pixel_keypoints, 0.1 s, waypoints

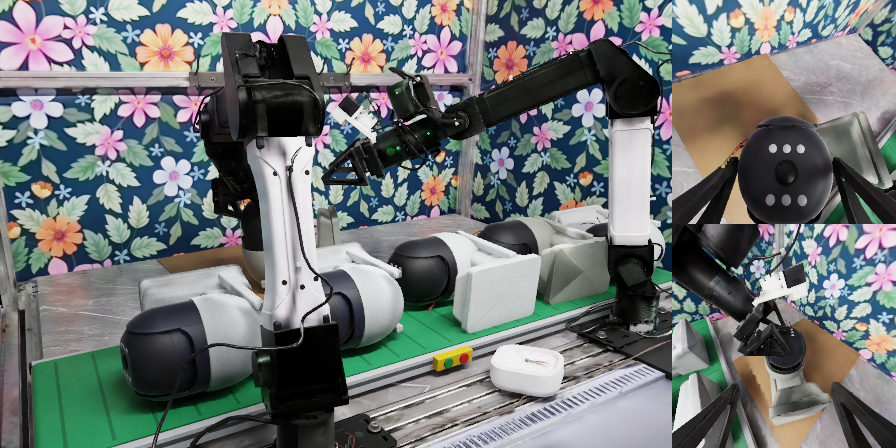R -4 -94 989, -91 35 22, 12 -30 95, 95. L -136 -32 1020, 21 47 86, 97 -20 -13, 94. Camera 411, 1 -96 -27

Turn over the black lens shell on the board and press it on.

R559385499494434497501413502 L404420501454464503401480501
